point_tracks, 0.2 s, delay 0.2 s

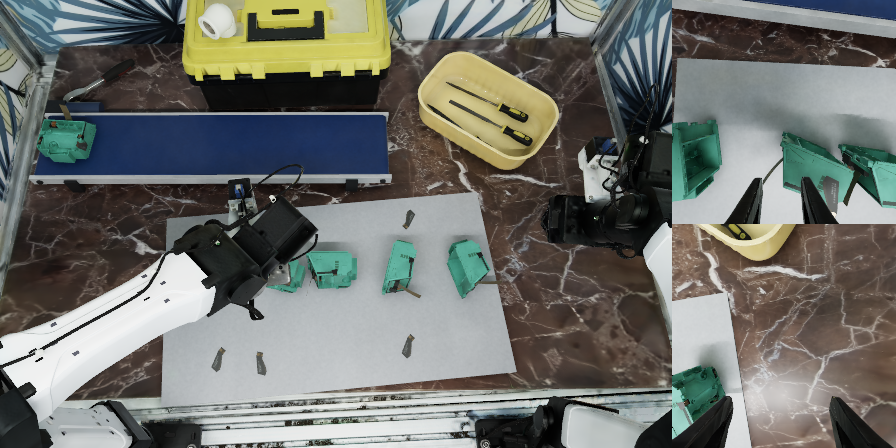R 351 -1 796, -4 2 100, 100 7 3, 71. L -123 50 799, -9 -5 99, 99 -13 8, 31. Camera 871, 0 -39 -92
0: (615.9, 221.2, 0.676)
1: (541.0, 221.1, 0.794)
2: (600.5, 225.1, 0.797)
10: (248.2, 268.2, 0.680)
11: (271.2, 255.1, 0.801)
12: (237.5, 259.6, 0.797)

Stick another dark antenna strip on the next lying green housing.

0: (578.1, 194.4, 0.697)
1: (518.0, 203.8, 0.815)
2: (558.5, 214.0, 0.817)
10: (201.0, 263.7, 0.671)
11: (237.2, 252.7, 0.791)
12: (202.8, 254.5, 0.790)
